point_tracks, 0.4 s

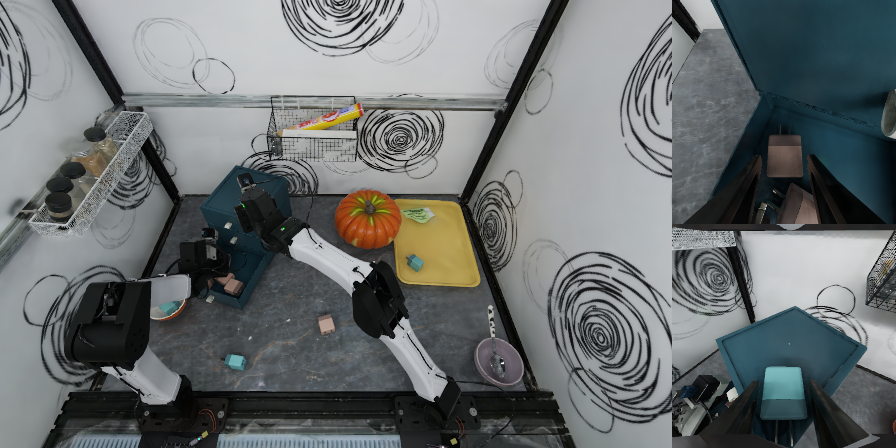R -242 -57 864, -49 -37 79, 85 -40 34, 53. L -373 111 981, -2 -15 99, 100 -1 2, 49. Camera 887, 1 -64 -77
0: (262.7, 219.1, 0.769)
1: (237.4, 208.7, 0.852)
2: (262.1, 198.8, 0.876)
10: (204.1, 269.6, 0.862)
11: (230.1, 258.5, 0.982)
12: (208.3, 258.7, 0.980)

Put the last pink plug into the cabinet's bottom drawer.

0: (264.1, 220.0, 0.754)
1: (237.4, 209.4, 0.835)
2: (263.0, 199.0, 0.861)
10: (198.4, 268.7, 0.820)
11: (226.2, 252.7, 0.937)
12: (203.4, 252.9, 0.936)
